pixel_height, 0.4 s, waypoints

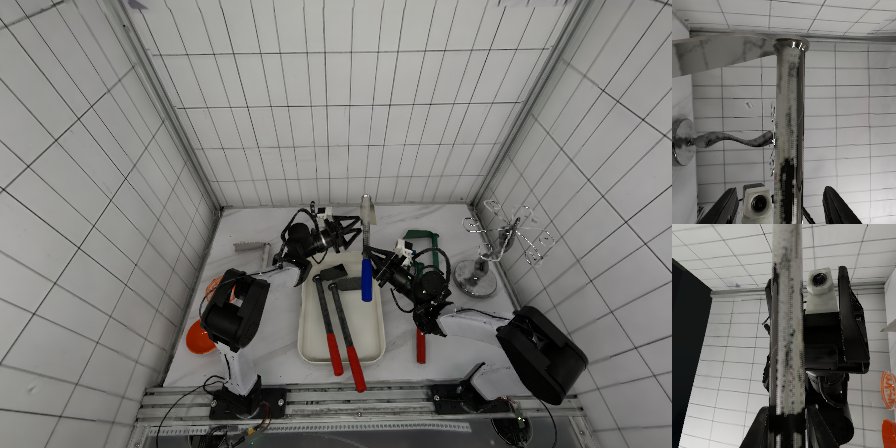R 82 628 422, -76 -22 62, -23 97 6, 21. L 56 631 521, 91 -12 40, -13 -99 -2, 52. Camera 896, -1 77 64, 100 1 0

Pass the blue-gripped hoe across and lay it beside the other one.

R368253263498500499479 L367226273503506499448
